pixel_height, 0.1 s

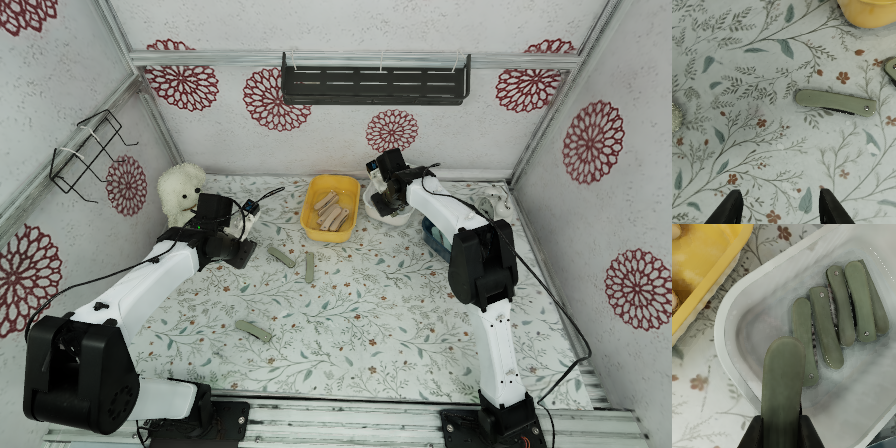R 142 689 639, -2 85 53, 87 -24 42, 22. L -240 656 464, 8 83 55, 87 21 -44, 45. Camera 792, -1 77 63, 100 1 0

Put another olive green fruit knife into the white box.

R391189117510489501478 L242247136500500500501
